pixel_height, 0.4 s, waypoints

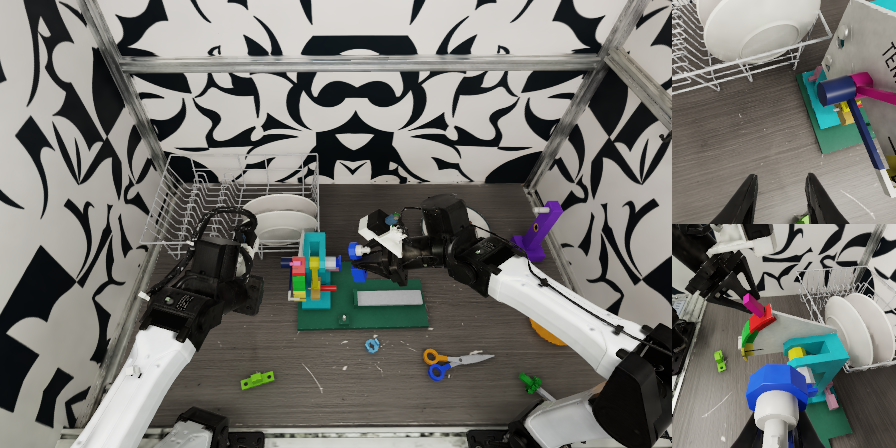R 53 615 409, -89 42 16, 17 -3 99, 18. L -163 676 386, 16 77 62, 97 0 -25, 33. Camera 887, 1 78 63, 100 -1 0

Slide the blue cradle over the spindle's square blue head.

R349241303532476529486 L250285212500500500499
